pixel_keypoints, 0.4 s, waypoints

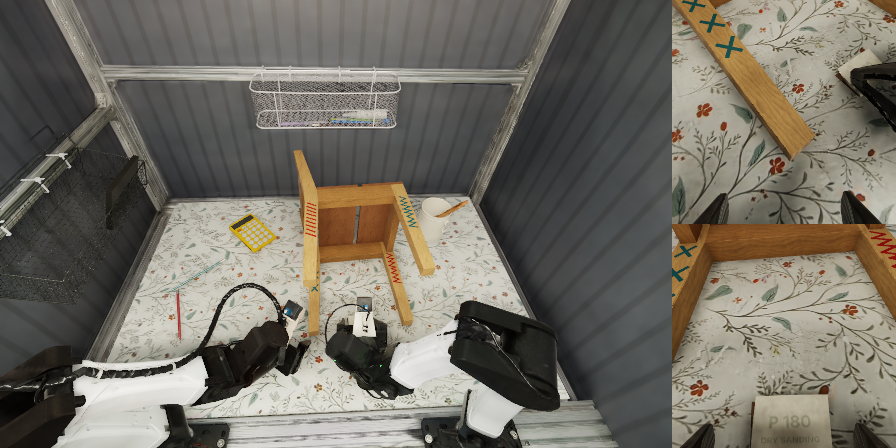R 58 253 810, -5 -29 96, 100 0 6, 76. L -97 271 758, 42 -2 91, 84 41 -37, 63. Camera 805, 2 -68 -73

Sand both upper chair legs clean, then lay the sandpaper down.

R529693541507649536539647535 L429698500472681503448655499
